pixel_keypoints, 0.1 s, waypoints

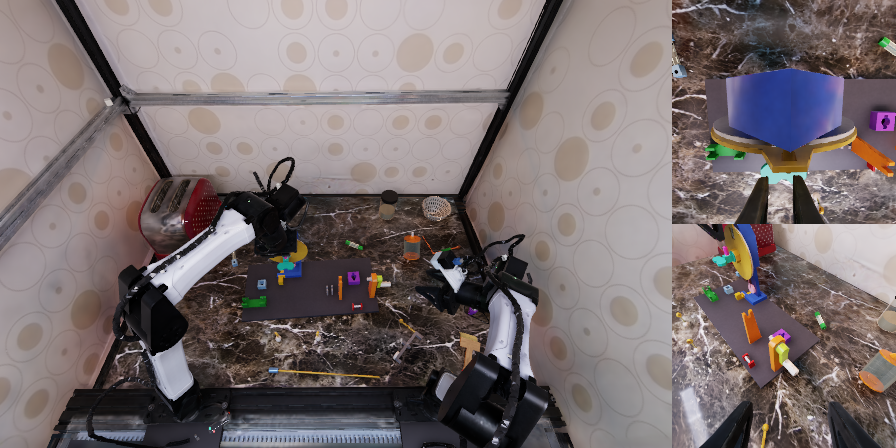R 229 146 761, -70 -13 70, 62 -61 50, 53. L -147 73 813, 1 39 92, 100 -7 2, 18. Camera 885, 0 -64 -77

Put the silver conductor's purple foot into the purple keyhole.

R638607500582603497597570503 L437517500451540500440540500
